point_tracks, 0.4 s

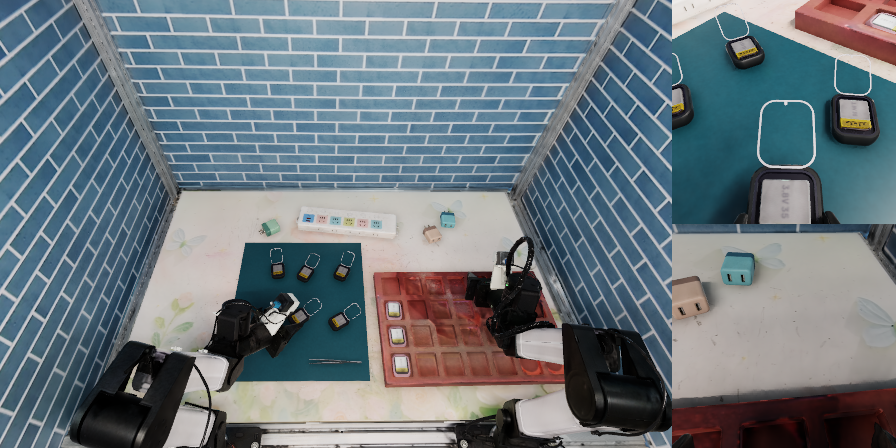R 397 139 938, 9 -40 91, 100 4 -8, 88. L -103 236 882, 66 -13 74, 64 61 -46, 37. Camera 881, 2 -64 -77
0: (503.7, 305.3, 0.829)
1: (467.1, 276.3, 0.943)
2: (509.6, 278.4, 0.934)
10: (253.2, 338.5, 0.793)
11: (300.7, 329.0, 0.869)
12: (287.2, 312.0, 0.895)

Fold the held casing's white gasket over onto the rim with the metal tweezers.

0: (496.9, 315.2, 0.806)
1: (452.3, 290.7, 0.913)
2: (489.9, 283.0, 0.920)
10: (250.3, 325.7, 0.767)
11: (299.8, 320.7, 0.840)
12: (289.0, 304.8, 0.865)
